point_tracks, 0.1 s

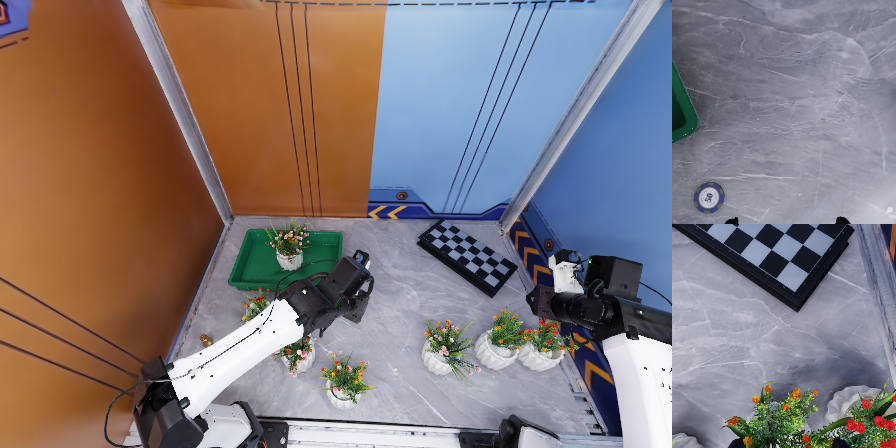R 478 179 644, 12 14 98, 97 19 -15, 40. L 46 184 692, 35 17 92, 86 33 -39, 43. Camera 852, -1 -68 -73
0: (578.1, 308.7, 0.526)
1: (526.4, 297.7, 0.649)
2: (554.1, 303.5, 0.640)
10: (337.9, 301.3, 0.581)
11: (365.8, 302.6, 0.679)
12: (343.5, 291.8, 0.704)

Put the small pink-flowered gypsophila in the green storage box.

0: (584.5, 300.7, 0.532)
1: (538.8, 285.7, 0.657)
2: (570.6, 295.6, 0.638)
10: (353.1, 308.3, 0.574)
11: (380.3, 308.7, 0.670)
12: (357.3, 296.9, 0.697)
